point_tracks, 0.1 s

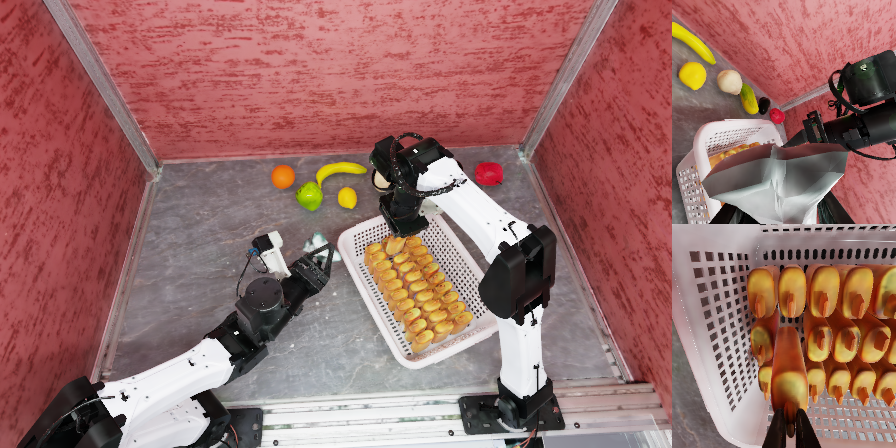R 137 18 869, -2 53 85, 42 78 -47, 5. L -25 56 767, 53 -66 54, 43 -34 -84, 41. Camera 890, -2 -56 -83
0: (406.8, 201.1, 0.767)
1: (394.4, 227.7, 0.875)
2: (400.0, 236.5, 0.863)
10: (286.7, 298.7, 0.702)
11: (329.6, 248.2, 0.741)
12: (317.1, 256.7, 0.792)

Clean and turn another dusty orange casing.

0: (400.9, 209.9, 0.804)
1: (392.6, 237.1, 0.909)
2: (396.9, 243.7, 0.899)
10: (286.7, 298.7, 0.702)
11: (328.4, 249.0, 0.746)
12: (318.1, 256.0, 0.788)
